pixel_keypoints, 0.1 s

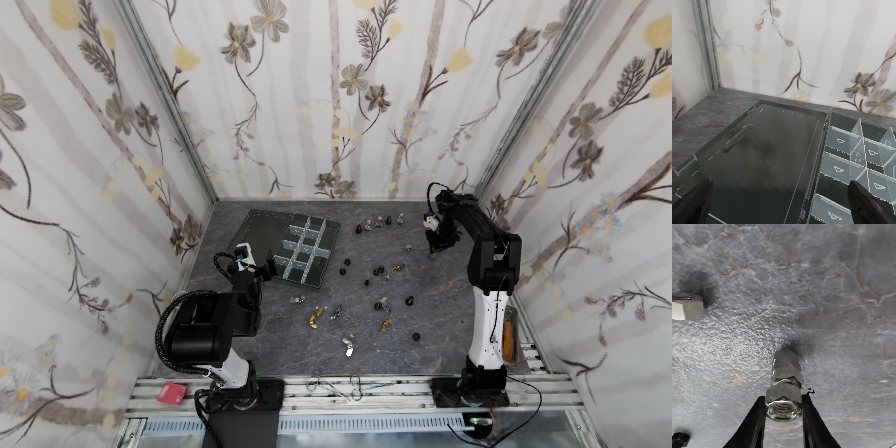R 367 95 1027, -1 66 75, 97 -17 17, 23. L -264 103 912, -12 -66 75, 99 -17 0, 93. Camera 907, 2 -63 -77

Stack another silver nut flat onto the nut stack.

R609507500593540499606537501 L416592500
